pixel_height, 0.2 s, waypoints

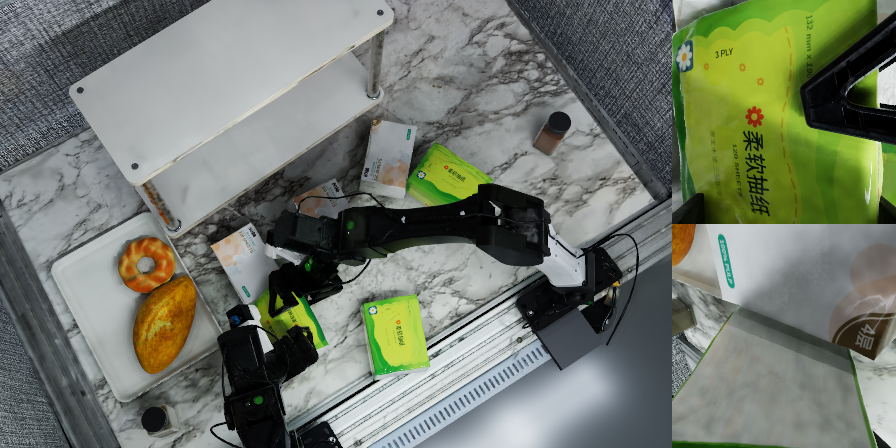R -85 1381 273, -47 74 -48, 67 66 34, 73. L -88 1386 204, 25 81 54, 78 -49 39, 84. Camera 1465, 0 96 29, 100 0 0

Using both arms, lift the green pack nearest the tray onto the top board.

R287307085502501502465 L289346078498499500499
